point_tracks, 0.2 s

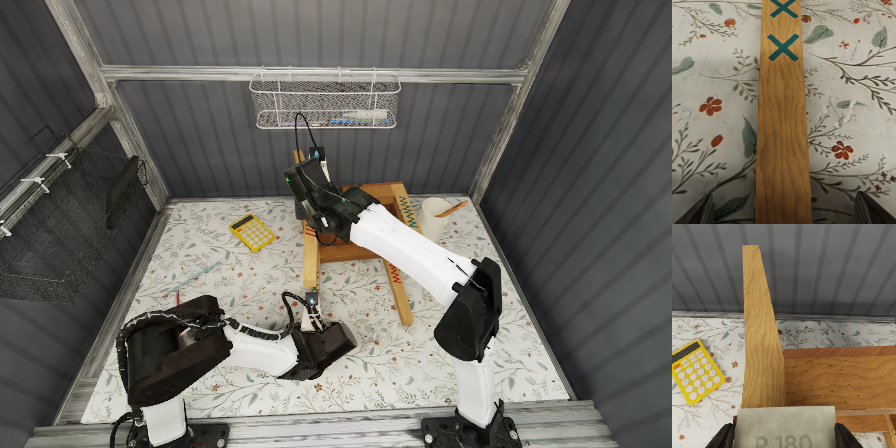R -43 -67 746, -9 -28 96, 100 -6 8, 54. L -56 266 825, -3 -11 99, 100 -1 3, 79. Camera 805, 2 -68 -73
0: (320.0, 207.4, 0.631)
1: (302.0, 196.4, 0.743)
2: (333.5, 194.8, 0.749)
10: (312.4, 348.9, 0.706)
11: (333.4, 325.1, 0.826)
12: (295.5, 326.0, 0.824)

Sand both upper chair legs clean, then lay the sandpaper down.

0: (316.0, 211.3, 0.641)
1: (297.8, 200.8, 0.751)
2: (326.9, 198.6, 0.759)
10: (312.4, 348.8, 0.706)
11: (333.5, 325.2, 0.826)
12: (295.4, 326.0, 0.824)
